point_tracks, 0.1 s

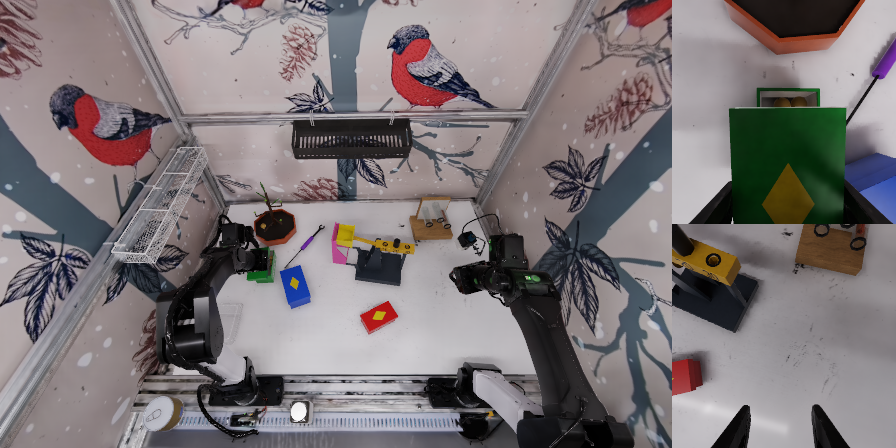R 346 141 760, -12 10 99, 97 -21 14, 40. L -270 135 941, 11 21 97, 99 -12 -9, 67. Camera 899, -2 -64 -77
0: (488.7, 278.7, 0.641)
1: (450.1, 277.1, 0.756)
2: (469.6, 272.1, 0.764)
10: (242.3, 260.4, 0.824)
11: (270.0, 261.7, 0.937)
12: (245.7, 264.5, 0.945)

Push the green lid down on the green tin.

0: (488.8, 278.8, 0.641)
1: (450.2, 277.1, 0.756)
2: (469.6, 272.1, 0.764)
10: (245.2, 258.4, 0.845)
11: (270.6, 259.9, 0.958)
12: (249.6, 262.2, 0.965)
